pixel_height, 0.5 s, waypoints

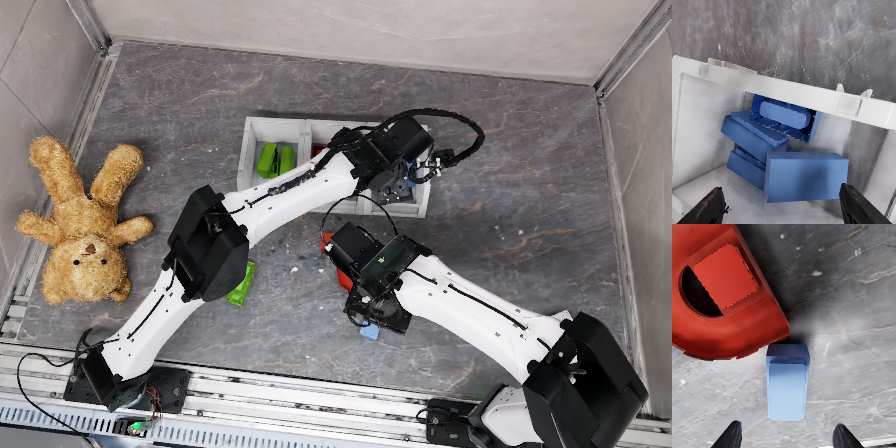R 83 811 182, 0 100 0, 93 0 -36, 56. L 122 794 451, 26 85 46, 18 42 -89, 72. Camera 878, 1 92 39, 100 -2 0

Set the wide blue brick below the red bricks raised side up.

R376313066500501500501 L396160125500499498499
